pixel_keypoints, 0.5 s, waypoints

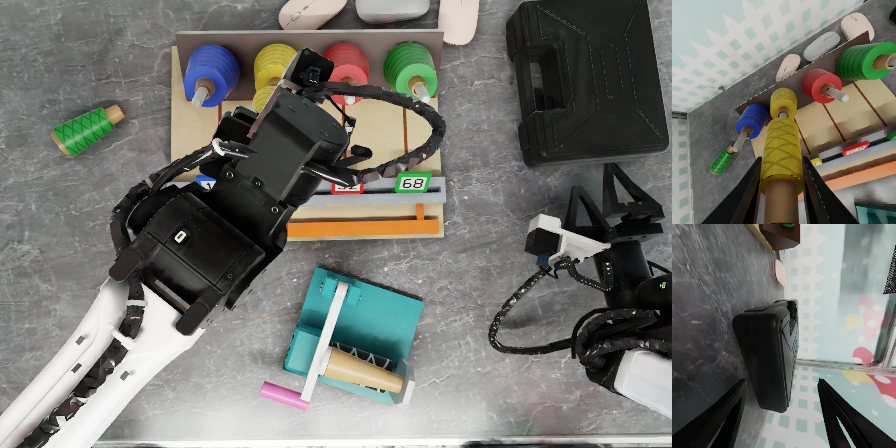R 348 -53 663, -13 -94 31, 10 -32 -94, 71. L -74 -104 535, -5 -58 81, 87 38 32, 37. Camera 719, 3 -10 -99

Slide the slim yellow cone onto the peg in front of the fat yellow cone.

R785570500740459497778420503 L429404593446337564430324588
